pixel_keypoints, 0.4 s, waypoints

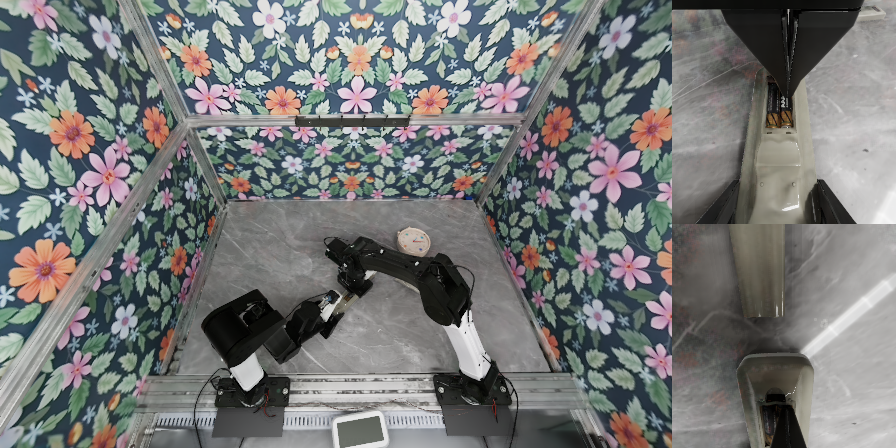R 61 234 932, 1 65 76, 70 54 -47, 0. L -1 288 912, 60 -14 79, 71 54 -45, 49. Camera 901, 0 -64 -77

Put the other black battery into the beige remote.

R522561469519588472523594471 L476651500502632511496625489
